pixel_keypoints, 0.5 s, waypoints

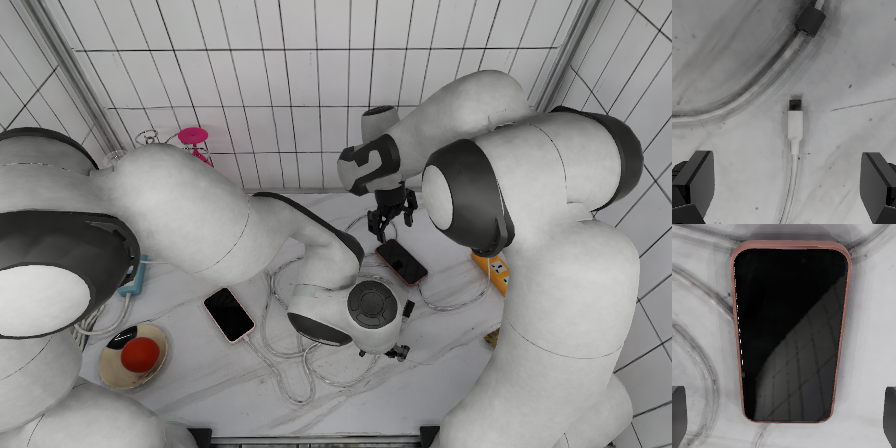R 156 21 990, 20 80 57, 80 -47 38, 85. L 87 261 822, 11 46 88, 87 38 -31, 64. Camera 892, -1 -63 -78

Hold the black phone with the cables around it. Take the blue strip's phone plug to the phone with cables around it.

R556478535547546535574519532 L542667551551692551535678535
